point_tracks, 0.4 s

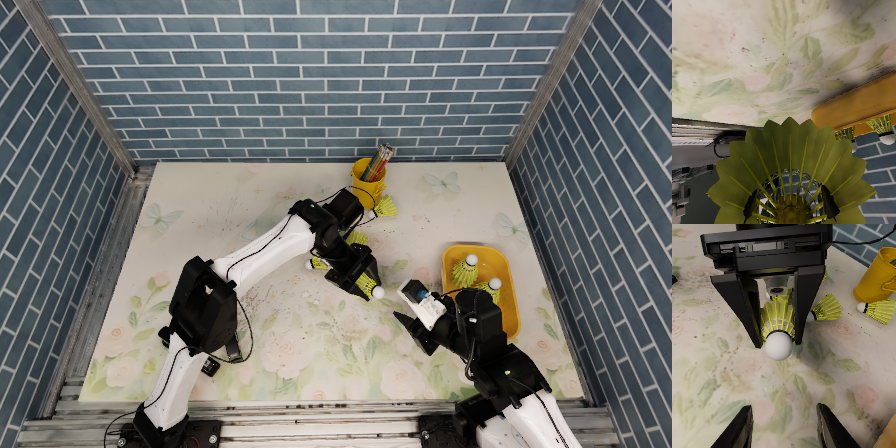R 143 170 800, -56 -22 80, 67 -68 29, 43. L 74 139 867, 60 68 41, 64 -72 27, 40. Camera 926, 1 -57 -82
0: (454.5, 334.5, 0.704)
1: (397.1, 320.0, 0.791)
2: (416.4, 297.0, 0.809)
10: (336.7, 251.9, 0.818)
11: (378.3, 277.5, 0.875)
12: (361.4, 298.7, 0.858)

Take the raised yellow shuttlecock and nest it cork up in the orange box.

0: (450.5, 330.5, 0.712)
1: (391.7, 315.8, 0.793)
2: (409.9, 291.1, 0.810)
10: (341.1, 255.2, 0.817)
11: (384.1, 282.7, 0.864)
12: (369.2, 301.7, 0.850)
